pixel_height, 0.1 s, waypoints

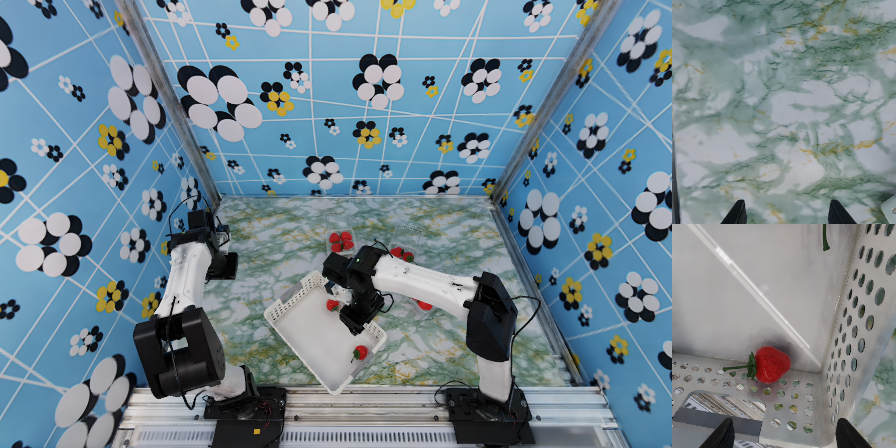R 61 766 285, 0 99 -17, 65 13 75, 56. L -320 732 418, -8 96 25, 100 7 4, 46. Camera 885, -1 77 63, 100 1 0

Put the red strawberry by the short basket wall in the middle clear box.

R360332117495498496501 L225274153500500500499
